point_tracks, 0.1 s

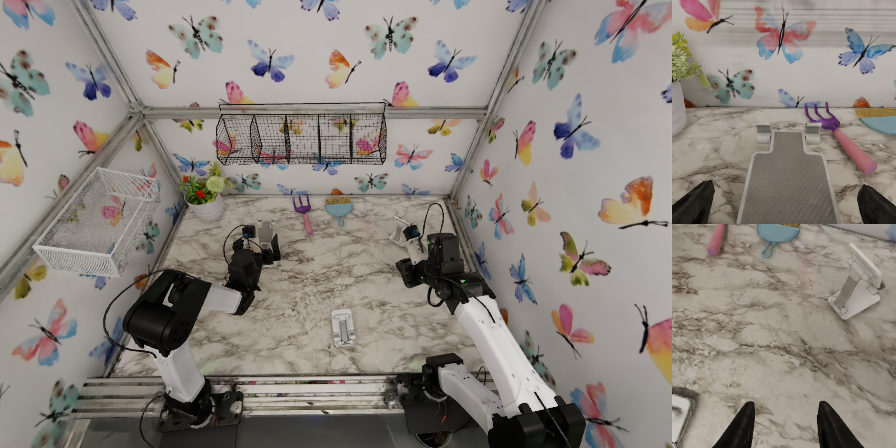R 195 111 788, -26 -6 96, 93 -28 24, 42. L -244 46 917, 1 -67 74, 100 0 -1, 92. Camera 875, 0 -64 -77
0: (431.1, 273.4, 0.672)
1: (396.1, 267.1, 0.780)
2: (415.4, 260.2, 0.795)
10: (252.7, 267.0, 0.828)
11: (278.4, 238.1, 0.916)
12: (243.9, 238.0, 0.918)

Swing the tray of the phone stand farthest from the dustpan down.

0: (431.1, 273.5, 0.672)
1: (396.2, 267.2, 0.780)
2: (415.5, 260.3, 0.795)
10: (254.1, 265.8, 0.842)
11: (279.7, 238.4, 0.933)
12: (245.7, 237.9, 0.934)
